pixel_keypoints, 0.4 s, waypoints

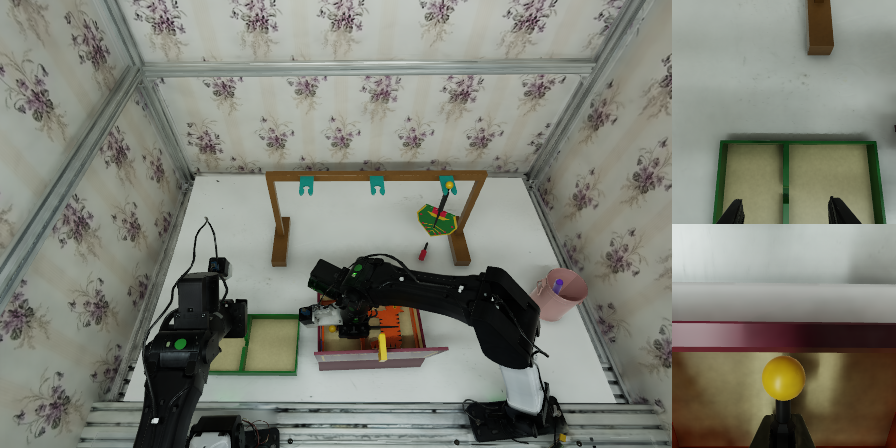R 29 245 863, -8 59 80, -4 -80 59, 12. L -220 177 764, 0 -2 100, 100 -1 0, 46. Camera 891, 0 -61 -79

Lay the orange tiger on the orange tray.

R517623505513661507512650500 L376652500411626499380625500
